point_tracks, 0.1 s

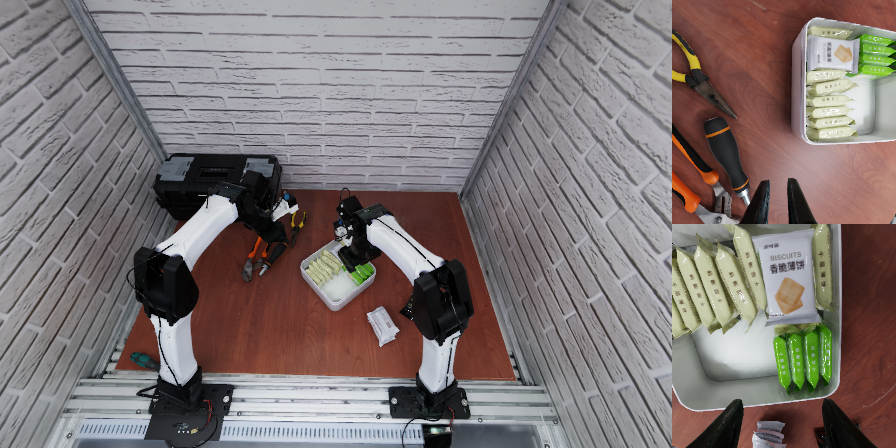R 62 116 896, -6 52 85, 84 -44 33, 56. L -164 42 907, 42 46 78, 64 46 -62, 16. Camera 900, 1 -61 -79
0: (362.4, 244.2, 0.794)
1: (346.3, 268.8, 0.884)
2: (367.0, 256.6, 0.909)
10: (257.0, 219.2, 0.813)
11: (285.1, 240.8, 0.896)
12: (278.8, 234.9, 0.918)

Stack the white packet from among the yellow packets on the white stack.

0: (350.5, 228.7, 0.847)
1: (336.4, 255.1, 0.932)
2: (354.9, 242.3, 0.963)
10: (257.1, 219.1, 0.813)
11: (285.1, 240.6, 0.896)
12: (279.0, 235.0, 0.918)
